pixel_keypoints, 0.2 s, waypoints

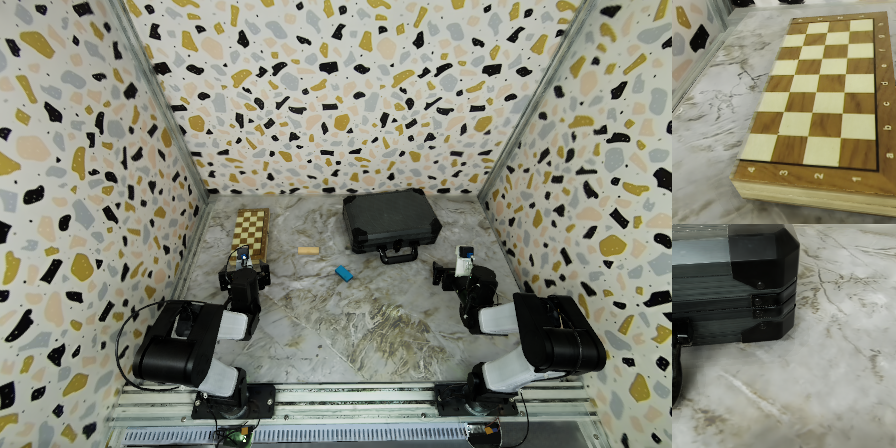R 369 132 935, -2 -46 89, 100 -2 2, 97. L -287 131 902, -34 -47 81, 94 -12 32, 98. Camera 877, 2 -65 -76

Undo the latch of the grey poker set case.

R626597495599561496623560495
